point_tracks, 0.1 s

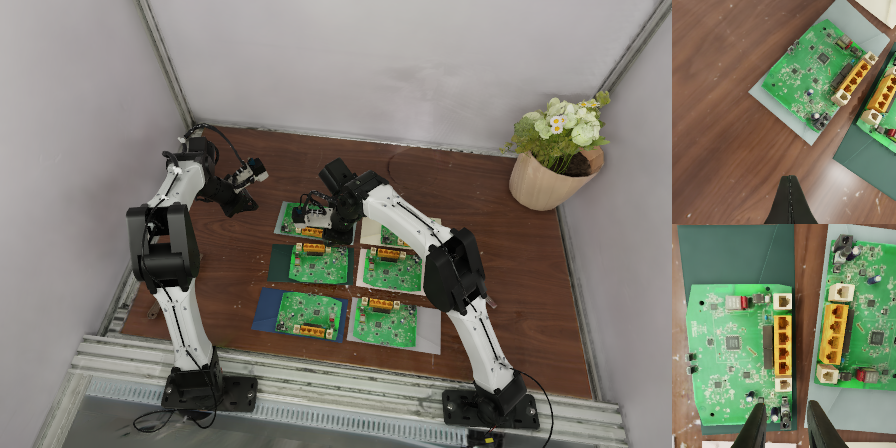R -18 35 1027, -33 46 82, 7 -86 51, 29. L -216 -46 1053, 55 29 79, 50 64 -58, 2. Camera 959, 2 -54 -84
0: (345.5, 215.2, 0.929)
1: (328.2, 246.5, 1.015)
2: (329.7, 229.5, 1.040)
10: (217.4, 189.9, 0.958)
11: (254.9, 208.8, 1.046)
12: (251.6, 203.6, 1.059)

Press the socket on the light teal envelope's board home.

0: (342.9, 209.2, 0.928)
1: (322.0, 238.8, 1.014)
2: (324.0, 221.6, 1.037)
10: (229.8, 183.9, 0.982)
11: (268.9, 203.8, 1.057)
12: (265.3, 200.3, 1.073)
